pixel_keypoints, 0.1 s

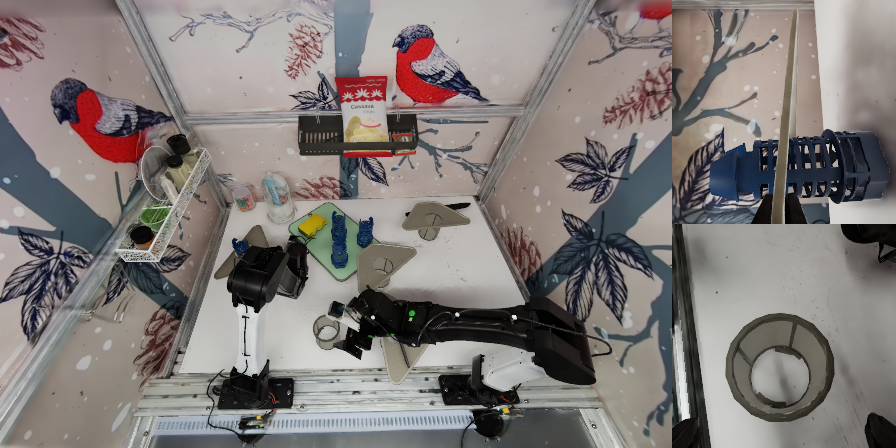R 18 291 758, -67 33 67, 25 -74 62, 89. L -270 100 965, -85 -33 41, 9 68 73, 4. Camera 880, -2 -65 -76

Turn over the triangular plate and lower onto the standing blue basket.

R539650500502685500511628500 L452568521427549515426546524
